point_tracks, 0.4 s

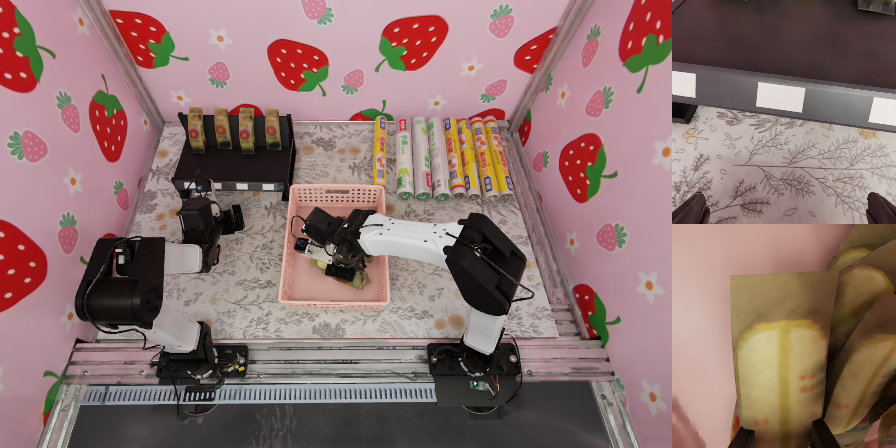R 14 103 913, -7 33 94, 29 -90 33, 32. L -316 -38 992, -9 -46 88, 99 -11 4, 94. Camera 889, -1 -51 -86
0: (346.4, 253.5, 0.800)
1: (338.9, 275.6, 0.904)
2: (344.8, 256.1, 0.922)
10: (208.9, 231.2, 0.886)
11: (239.7, 207.5, 0.994)
12: (197.1, 212.1, 0.990)

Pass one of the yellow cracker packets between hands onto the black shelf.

0: (345.9, 248.8, 0.780)
1: (335.1, 269.3, 0.886)
2: (341.5, 250.0, 0.902)
10: (208.9, 231.1, 0.886)
11: (239.6, 207.4, 0.994)
12: (197.0, 212.0, 0.989)
